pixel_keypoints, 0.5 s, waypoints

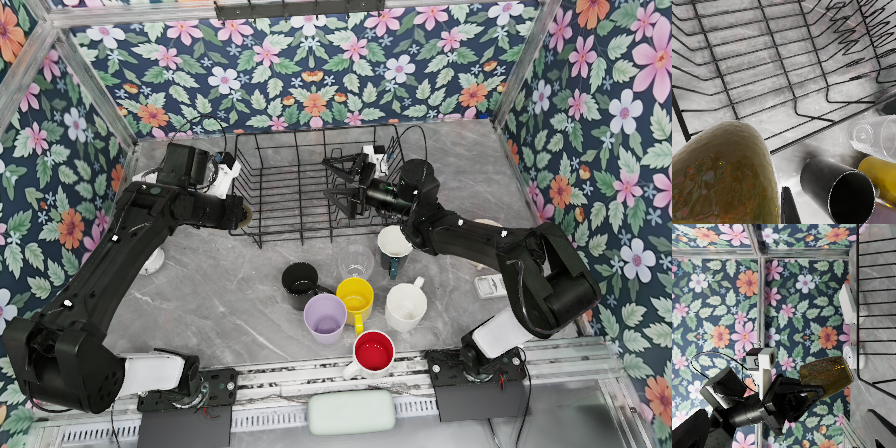R -14 -93 790, -93 -31 21, 1 53 85, 95. L -199 -19 812, 39 7 92, 92 8 -39, 6. Camera 885, -2 -53 -85

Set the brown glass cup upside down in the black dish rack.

R549458500492404500494457500 L384426533441396454439401464
